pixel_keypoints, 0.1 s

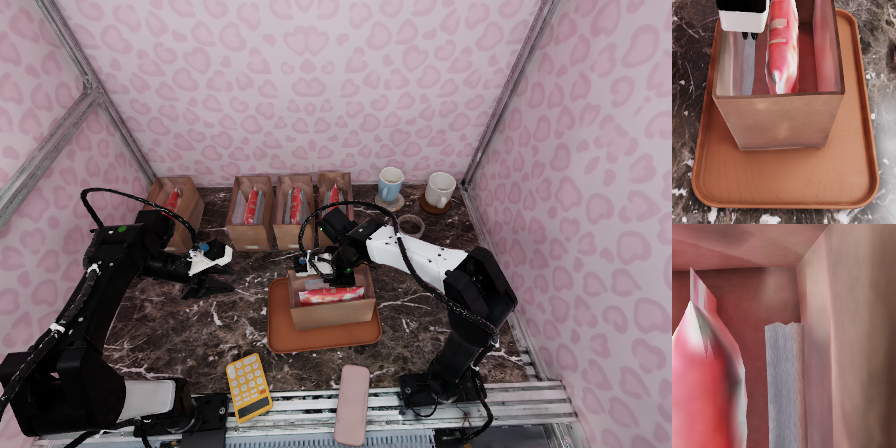R -22 146 850, -39 52 76, -13 -85 52, 6. L -237 126 719, 77 32 55, 11 79 -61, 39. Camera 881, 1 -61 -79

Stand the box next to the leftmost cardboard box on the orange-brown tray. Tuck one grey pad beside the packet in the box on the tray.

R510553500492587502491578498 L339564500394604497396565503
